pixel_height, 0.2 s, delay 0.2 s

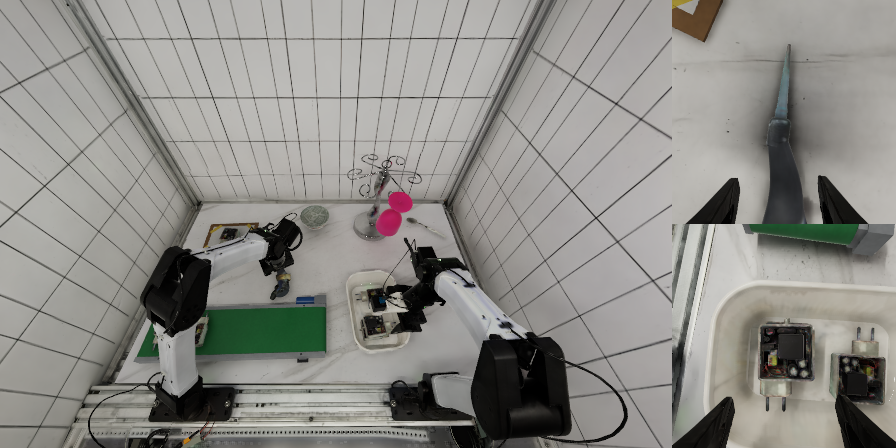R 152 698 248, -47 88 -9, -17 1 99, 78. L -213 760 453, -19 93 31, 88 2 47, 54. Camera 800, 0 76 65, 100 0 0

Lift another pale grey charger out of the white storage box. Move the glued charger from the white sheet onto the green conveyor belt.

R391316102500500500501 L261250085502517498509
